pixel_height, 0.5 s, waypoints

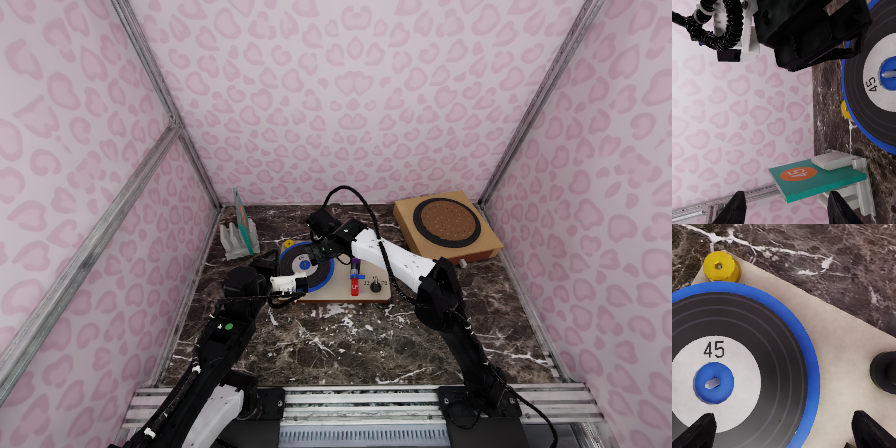R -47 749 520, -25 86 45, 88 1 48, 83. L -175 653 422, 18 31 93, -6 95 -30, 49. Camera 888, -1 76 65, 100 1 0

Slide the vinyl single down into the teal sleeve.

R320252124500501498501 L276257249507502498501
